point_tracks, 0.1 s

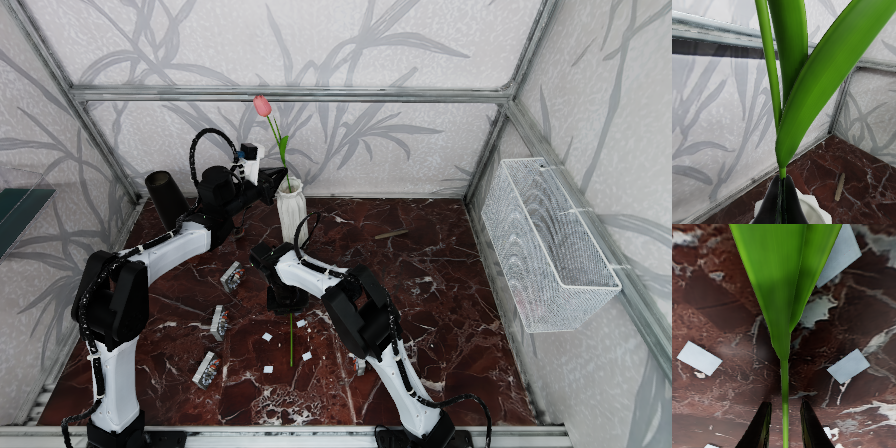R -120 234 918, -1 64 77, 99 -7 7, 24. L -135 -133 874, 70 -54 47, 71 44 -55, 2. Camera 867, 1 -64 -76
0: (286.3, 289.5, 0.826)
1: (282.7, 312.6, 0.916)
2: (299.0, 311.1, 0.919)
10: (243.8, 195.2, 0.818)
11: (285.5, 173.3, 0.868)
12: (280.2, 170.2, 0.880)

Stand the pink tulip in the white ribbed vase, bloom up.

0: (286.5, 289.5, 0.826)
1: (287.2, 312.2, 0.917)
2: (294.8, 311.5, 0.918)
10: (243.8, 195.2, 0.818)
11: (290.7, 176.2, 0.857)
12: (275.3, 167.4, 0.892)
